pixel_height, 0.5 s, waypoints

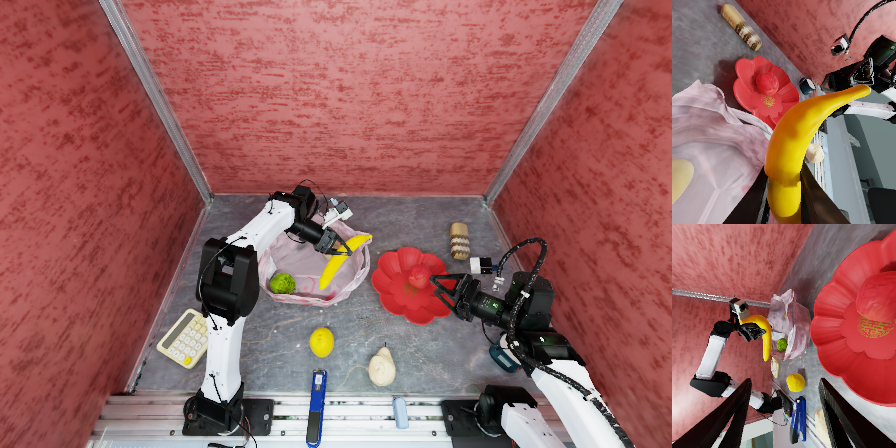R 252 602 298, -72 34 61, 40 91 -4, 66. L 34 630 419, 86 44 -25, 14 -68 -72, 25. Camera 798, 1 77 63, 100 -1 0

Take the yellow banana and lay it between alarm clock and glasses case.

R417284215513494532500 L367247213482481459495
